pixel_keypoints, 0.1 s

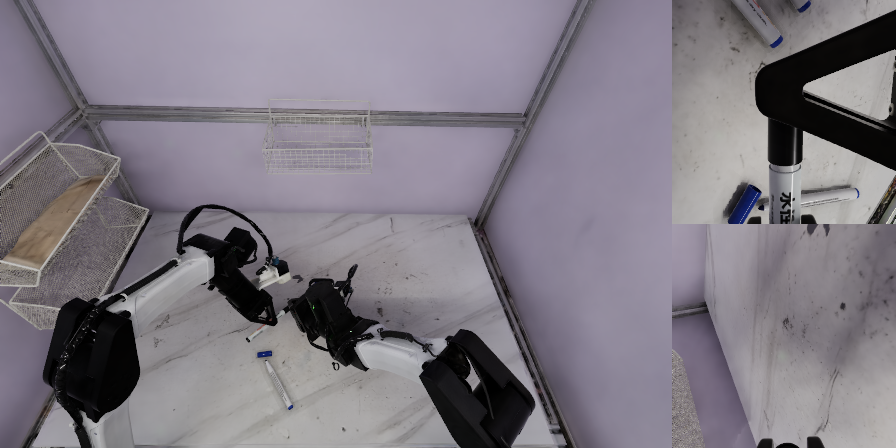R -101 197 803, -61 -9 79, 35 87 36, 13. L -154 222 772, 49 71 51, 62 12 -77, 12. Camera 823, 2 -68 -73

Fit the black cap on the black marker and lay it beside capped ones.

R481653486447629482451639477 L406586504443629515440625504
